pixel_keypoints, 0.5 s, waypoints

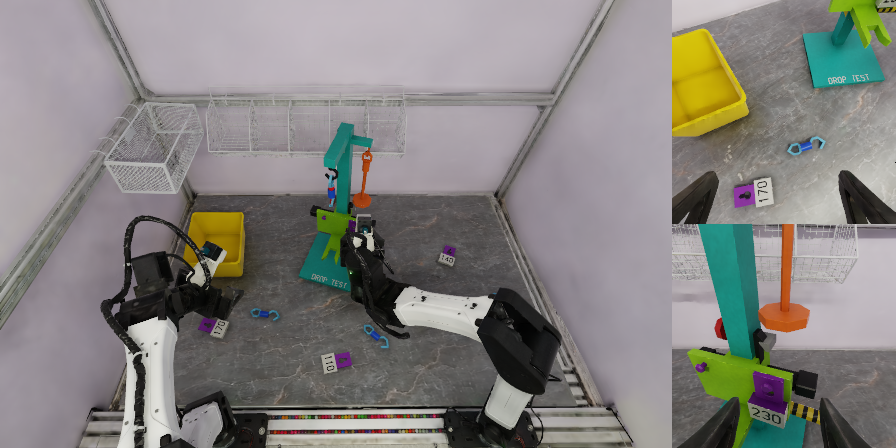R 64 22 826, 2 -69 72, 100 1 -2, 58. L -268 146 756, 29 -3 96, 91 32 -26, 93. Camera 877, 1 -63 -77

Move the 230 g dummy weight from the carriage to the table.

R500580577500523574530535556 L349614499406607500367580499
